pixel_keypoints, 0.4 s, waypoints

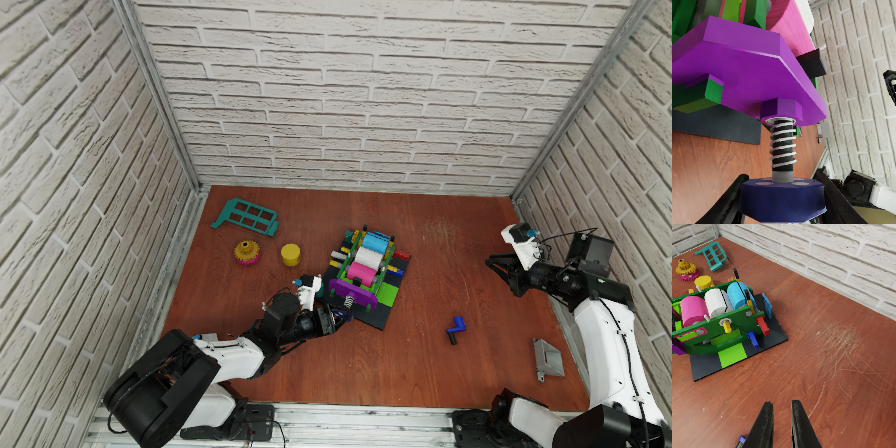R 361 86 777, -54 -19 82, 78 -48 40, 15. L 16 224 832, 85 -10 53, 46 -36 -81, 48. Camera 905, 4 -61 -79

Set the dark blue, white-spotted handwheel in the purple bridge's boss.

R711581500652561502659551498 L466651496513632512501635499
